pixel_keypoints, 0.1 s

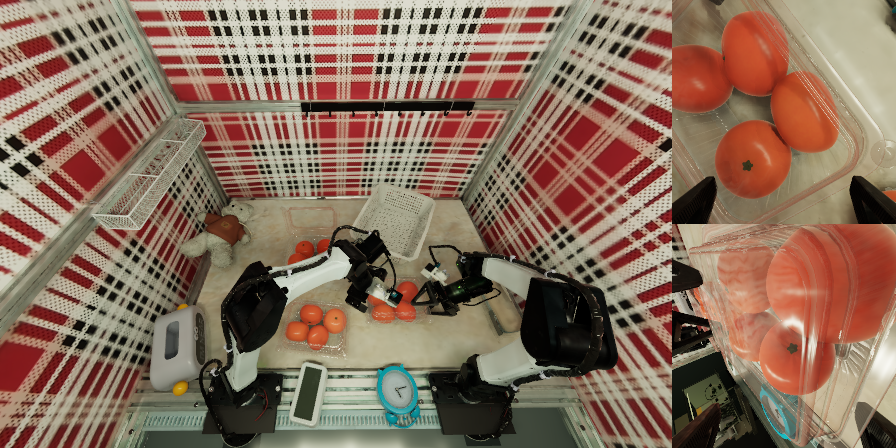R 266 254 704, -76 52 40, 65 50 58, 94. L 116 227 720, 40 67 63, -55 72 -41, 94. Camera 796, 0 -64 -77

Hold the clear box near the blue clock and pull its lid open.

R621603508576617497589635499 L533563519538621499552576513
